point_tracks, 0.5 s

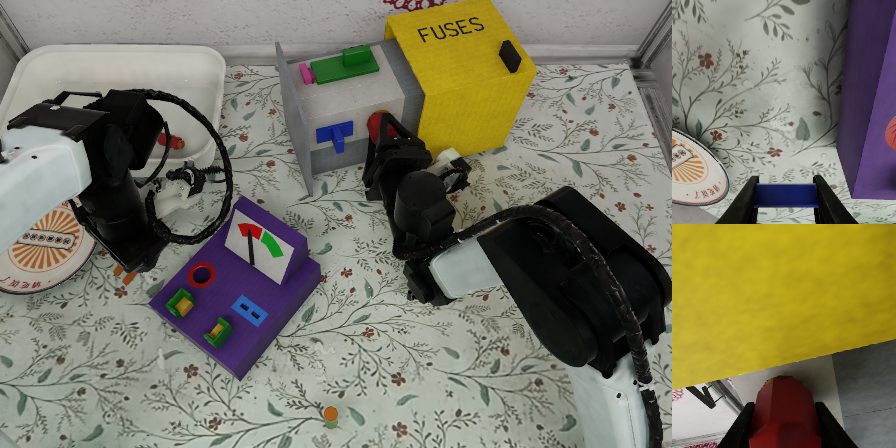R 70 -136 766, -20 -86 48, -27 52 82, 38. L -264 40 692, -12 49 86, 74 62 -25, 36. Camera 708, 0 -49 -87
0: (404.6, 200.0, 0.708)
1: (390.4, 118.9, 0.742)
2: (377.1, 144.7, 0.789)
10: (115.9, 207.3, 0.589)
11: (151.6, 267.3, 0.685)
12: (124.8, 240.7, 0.699)

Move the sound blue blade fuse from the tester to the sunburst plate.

0: (404.9, 196.2, 0.705)
1: (385.9, 125.7, 0.758)
2: (379.5, 134.8, 0.773)
10: (124.0, 223.3, 0.645)
11: (139.9, 280.7, 0.733)
12: (131.8, 271.6, 0.740)
